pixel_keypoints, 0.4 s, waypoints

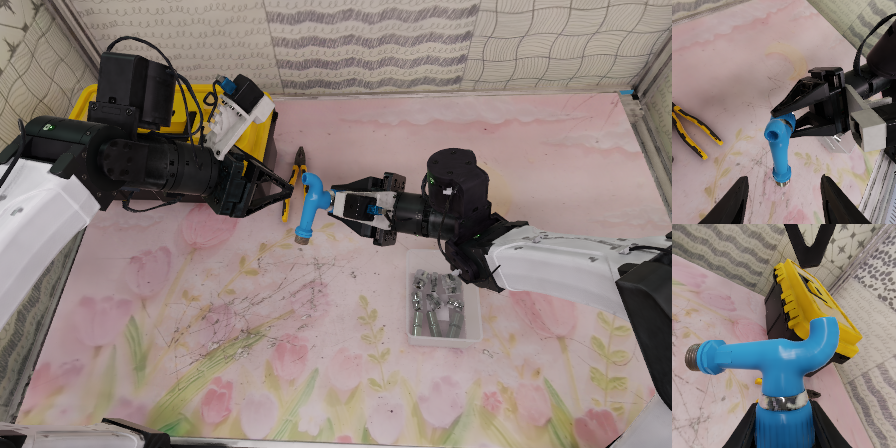R 5 -34 644, -89 -17 42, 15 -99 -7, 37. L -83 -54 558, 75 7 66, 56 46 -68, 53. Camera 703, -7 -50 -86

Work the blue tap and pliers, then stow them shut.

R586479462503463454506443457 L347416490452454488428423486
